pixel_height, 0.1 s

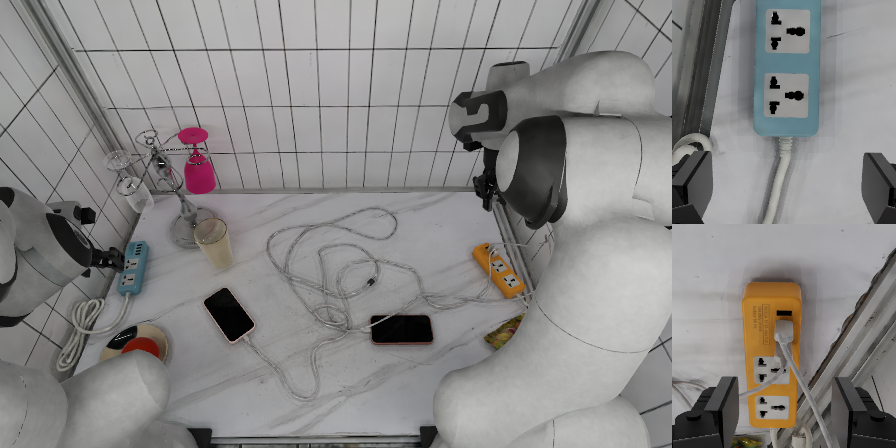R 398 712 650, 13 94 -31, 91 1 40, 42. L -546 744 473, -4 97 25, 99 0 16, 65. Camera 892, -1 78 63, 100 1 0

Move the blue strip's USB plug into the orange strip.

R495202180500499501499 L103270148500500500501
